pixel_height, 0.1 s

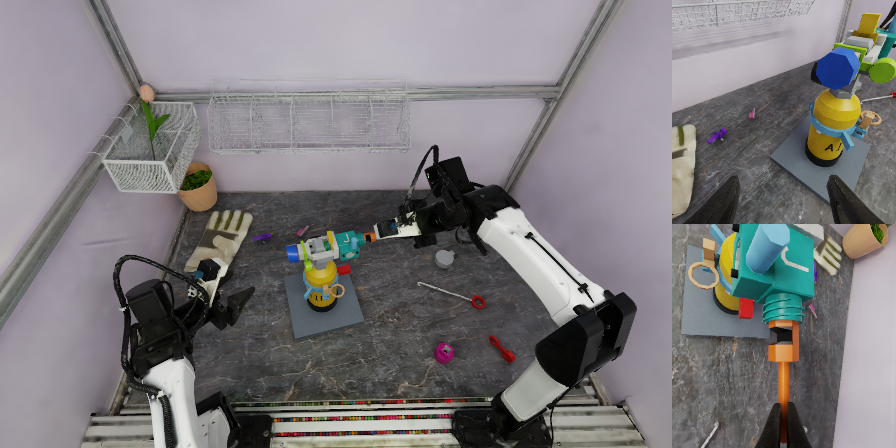R 131 604 471, -61 74 29, -22 -50 83, 7. L -212 649 360, 57 29 77, 80 2 -60, 62. Camera 878, 0 77 63, 100 0 0

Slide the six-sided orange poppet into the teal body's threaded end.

R388233274500500501493 L239284230500500500501
